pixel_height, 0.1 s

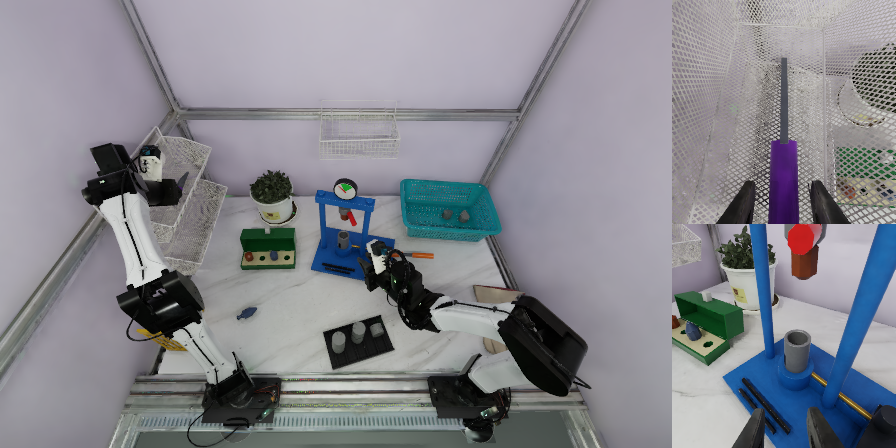R 90 711 445, -53 26 81, 84 0 55, 29. L -455 540 551, -6 70 71, 100 0 8, 35. Camera 869, 0 77 63, 100 0 0

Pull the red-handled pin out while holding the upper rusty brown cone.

R365259158500500500499 L170191341504500501501
